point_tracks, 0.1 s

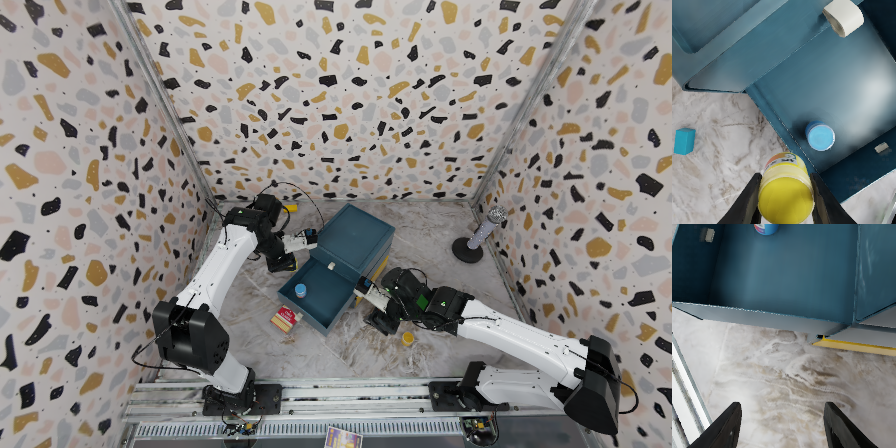R 98 238 757, -51 30 80, 49 -67 56, 57. L -129 111 797, 32 48 81, 32 76 -57, 35. Camera 885, 1 -64 -77
0: (403.1, 308.7, 0.660)
1: (366.1, 323.5, 0.735)
2: (377.7, 299.8, 0.778)
10: (269.4, 244.9, 0.699)
11: (293.3, 270.6, 0.781)
12: (289.1, 254.7, 0.813)

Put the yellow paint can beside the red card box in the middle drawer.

0: (426.4, 320.2, 0.674)
1: (393.2, 338.9, 0.750)
2: (402.6, 314.2, 0.794)
10: (293.5, 255.2, 0.681)
11: (313.1, 282.0, 0.759)
12: (313.9, 275.6, 0.772)
